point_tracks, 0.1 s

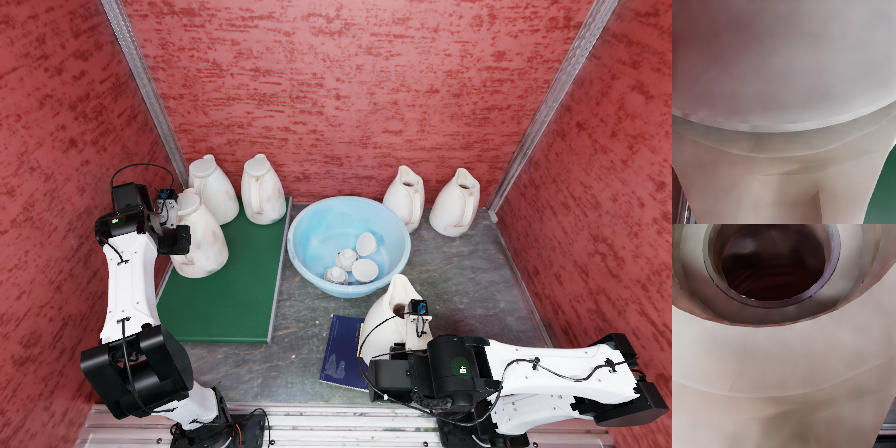R 141 264 634, -4 14 99, 100 4 4, 24. L -386 46 773, -7 13 99, 100 -1 7, 24. Camera 867, 3 -67 -74
0: (424.2, 372.7, 0.515)
1: (394.7, 353.1, 0.633)
2: (415.9, 353.7, 0.635)
10: (157.0, 238.2, 0.654)
11: (190.2, 242.3, 0.774)
12: (172.1, 242.6, 0.771)

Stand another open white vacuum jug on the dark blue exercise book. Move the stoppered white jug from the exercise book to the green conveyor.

0: (411.1, 379.0, 0.503)
1: (389.7, 350.4, 0.623)
2: (399.6, 350.6, 0.623)
10: (147.5, 226.8, 0.664)
11: (179.5, 228.8, 0.784)
12: (171.6, 228.5, 0.784)
